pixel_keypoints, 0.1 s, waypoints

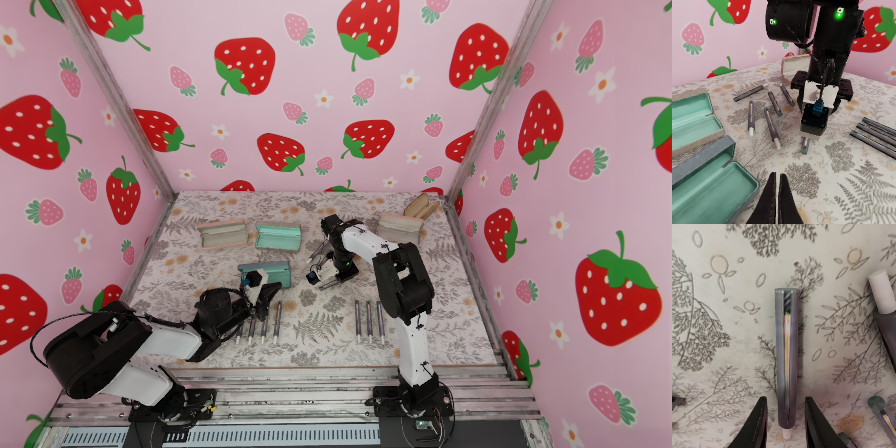R 15 174 984, -5 62 79, -46 -71 53, 28. L -169 179 855, 70 -40 59, 70 55 -46, 3. Camera 893, 3 -65 -76

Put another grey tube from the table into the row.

R506552512507587513501573508 L404628500445598498438587502
